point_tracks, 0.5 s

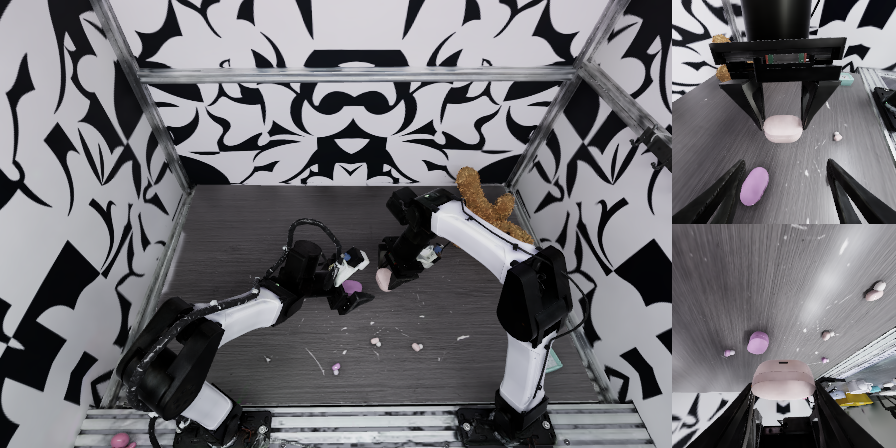R 127 128 849, -34 70 63, 33 72 -62, 58. L 63 140 825, 86 5 51, 31 74 -60, 85. Camera 879, 1 -62 -78
0: (410.8, 243.6, 0.774)
1: (380.9, 263.1, 0.873)
2: (394.2, 288.9, 0.825)
10: (317.7, 284.2, 0.764)
11: (370.2, 301.6, 0.793)
12: (354.7, 264.6, 0.856)

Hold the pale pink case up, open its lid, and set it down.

0: (412.8, 240.7, 0.758)
1: (380.8, 260.0, 0.856)
2: (393.0, 285.2, 0.812)
10: (317.7, 283.9, 0.764)
11: (370.3, 301.1, 0.793)
12: (354.7, 264.2, 0.856)
